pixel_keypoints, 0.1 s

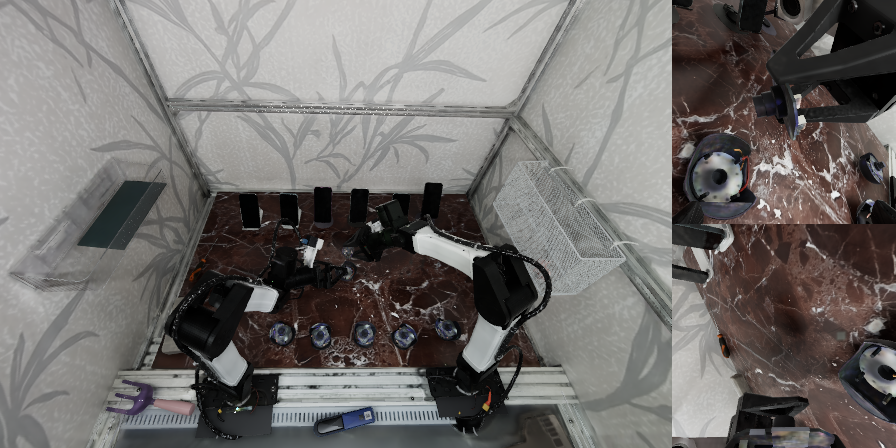R 46 81 872, -75 28 59, 56 74 36, 43. L -2 139 850, 86 -12 50, 51 2 -86, 94. Camera 854, 3 -63 -78

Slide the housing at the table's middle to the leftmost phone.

R541525509511540532523557509 L468588508512580527488560517
